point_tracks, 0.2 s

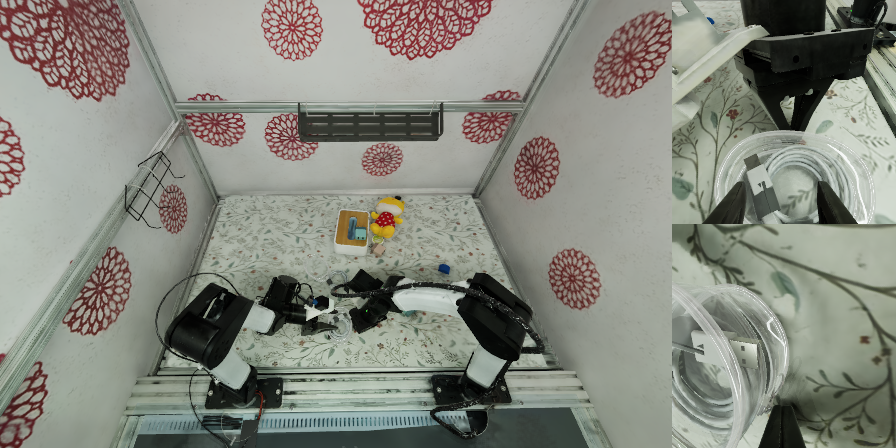R 66 317 862, -34 65 67, 82 -15 56, 0. L -9 290 843, 92 25 30, 0 77 -64, 44. Camera 879, 0 -64 -77
0: (374.0, 309.0, 0.781)
1: (354.7, 327.4, 0.857)
2: (359.7, 325.2, 0.868)
10: (294.9, 313.6, 0.807)
11: (332.9, 330.3, 0.823)
12: (333.1, 309.3, 0.864)

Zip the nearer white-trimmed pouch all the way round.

0: (372.6, 302.3, 0.791)
1: (352.7, 324.1, 0.857)
2: (356.7, 320.9, 0.871)
10: (292.6, 320.0, 0.811)
11: (329.6, 337.4, 0.831)
12: (329.3, 316.9, 0.876)
